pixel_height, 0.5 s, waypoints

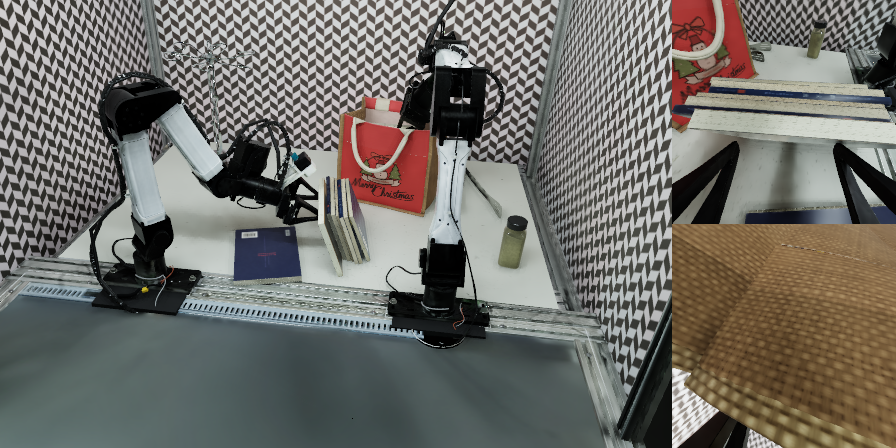R 172 501 1319, -45 77 44, -21 39 -90, 58. L -40 634 1122, 93 36 8, 9 -1 -100, 93. Camera 733, 1 52 85, 100 -1 0

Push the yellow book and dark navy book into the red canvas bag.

R403130224472502502500 L316206098499500501501
